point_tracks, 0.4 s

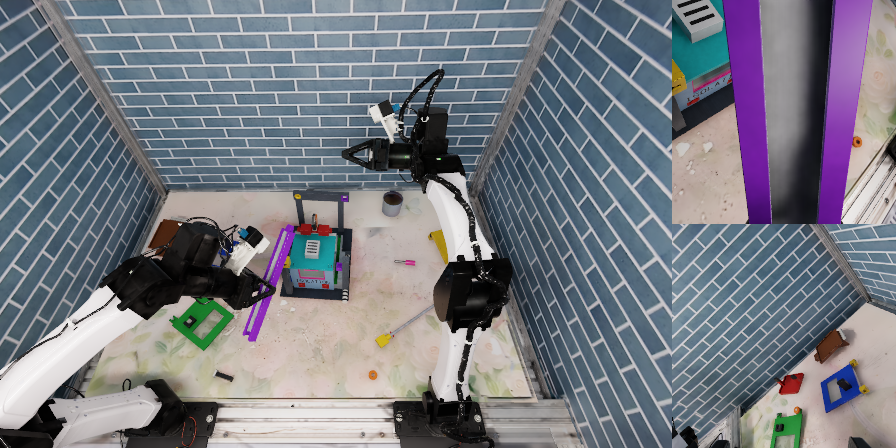R 33 -157 734, -98 -8 20, 21 -18 96, 55. L -149 134 684, 65 23 73, 68 25 -69, 30. Camera 875, -2 -63 -78
0: (404.4, 156.5, 0.710)
1: (347.4, 154.1, 0.698)
2: (353.1, 155.0, 0.771)
10: (212.7, 281.9, 0.597)
11: (271.8, 292.1, 0.667)
12: (259.1, 282.9, 0.701)

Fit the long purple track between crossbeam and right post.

0: (393.5, 153.9, 0.707)
1: (336.4, 150.7, 0.689)
2: (341.8, 152.5, 0.762)
10: (199.0, 267.3, 0.585)
11: (263.6, 262.1, 0.648)
12: (259.5, 260.4, 0.664)
